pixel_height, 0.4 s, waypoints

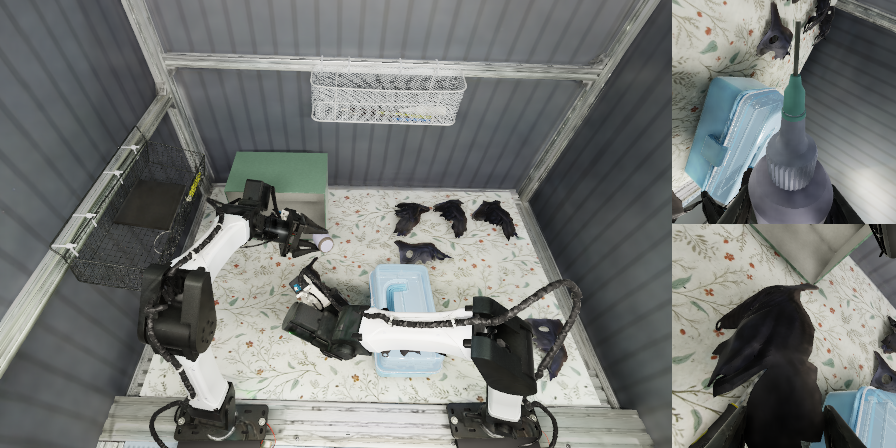R -17 747 360, -9 62 78, 74 -48 47, 46. L -37 665 481, 91 41 6, 35 -83 43, 43. Camera 877, 1 78 62, 100 -1 0

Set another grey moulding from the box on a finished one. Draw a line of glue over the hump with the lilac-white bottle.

R338295148478481480489 L324235207554512503494
